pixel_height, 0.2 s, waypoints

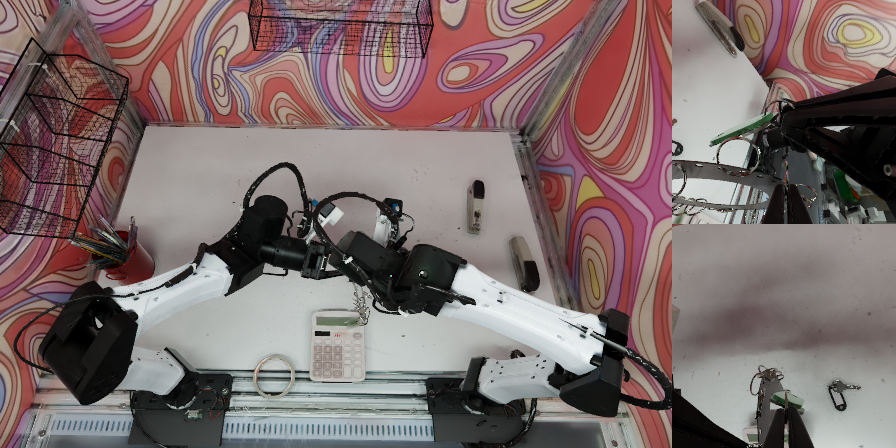R 76 694 338, -9 74 67, 98 18 -7, 2. L 34 714 317, 96 21 -16, 11 -86 -51, 2. Camera 932, 1 87 50, 100 -1 0

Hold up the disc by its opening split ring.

R369257235493497502498 L344256225505488500498
